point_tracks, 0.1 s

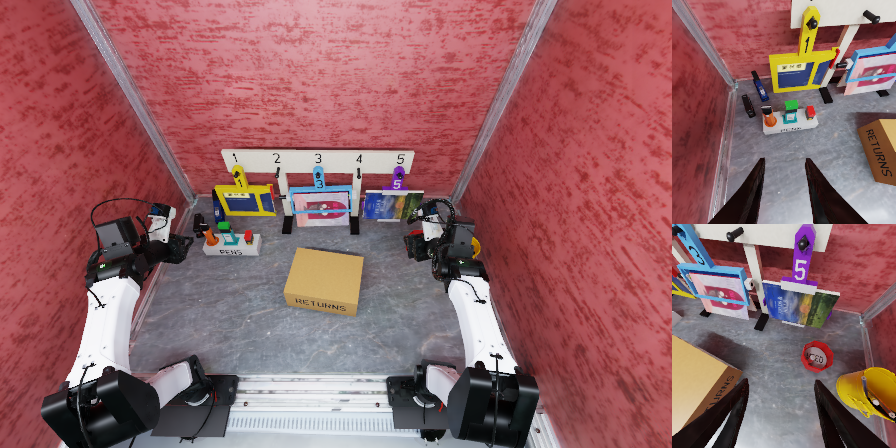R 236 37 804, -21 -26 94, 97 -19 16, 64. L -426 43 771, 11 -24 96, 99 12 -8, 43. Camera 881, 0 -63 -77
0: (440.8, 251.4, 0.691)
1: (404.0, 239.7, 0.797)
2: (430.8, 233.8, 0.811)
10: (149.5, 254.4, 0.655)
11: (193.0, 240.8, 0.768)
12: (171.6, 238.0, 0.773)

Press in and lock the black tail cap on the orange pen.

0: (440.7, 251.4, 0.691)
1: (403.8, 239.7, 0.797)
2: (431.0, 233.8, 0.811)
10: (150.4, 251.3, 0.664)
11: (194.5, 237.8, 0.775)
12: (173.6, 234.3, 0.782)
